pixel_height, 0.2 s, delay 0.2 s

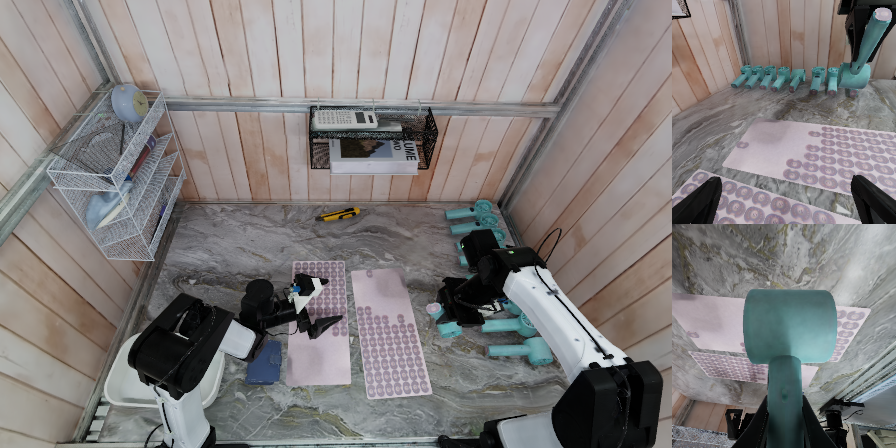R 254 736 353, -36 93 3, 14 8 -99, 22. L 6 776 413, 93 13 34, 34 7 -94, 94. Camera 896, 2 76 64, 100 -3 0

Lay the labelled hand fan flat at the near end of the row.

R468334140499506462478 L331300118499501500501
